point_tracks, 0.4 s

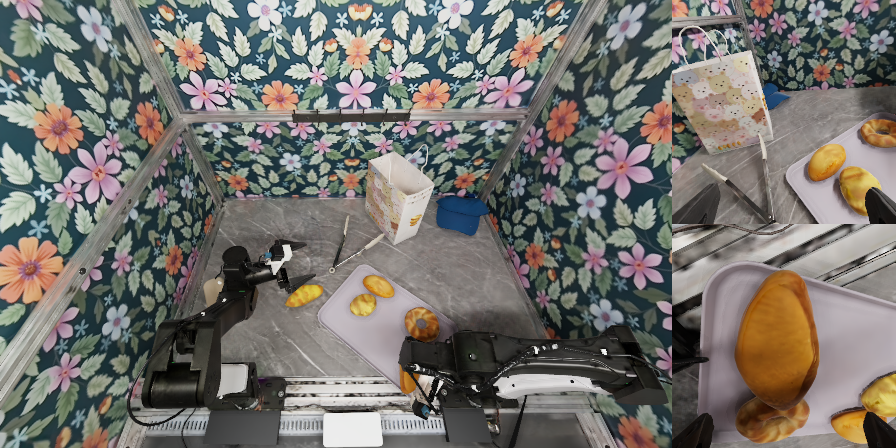R 219 358 713, -11 43 90, -92 -39 7, 93. L -83 101 765, 94 -24 23, 32 84 -44, 93. Camera 881, -1 -63 -77
0: (440.7, 362.7, 0.606)
1: (440.5, 370.9, 0.709)
2: (399.5, 352.2, 0.718)
10: (263.0, 272.2, 0.737)
11: (311.8, 279.1, 0.740)
12: (301.0, 242.7, 0.789)

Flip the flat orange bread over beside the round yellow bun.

0: (438.3, 362.8, 0.617)
1: (438.4, 372.0, 0.719)
2: (398.3, 352.0, 0.730)
10: (263.0, 272.2, 0.737)
11: (311.9, 279.3, 0.740)
12: (300.9, 242.5, 0.789)
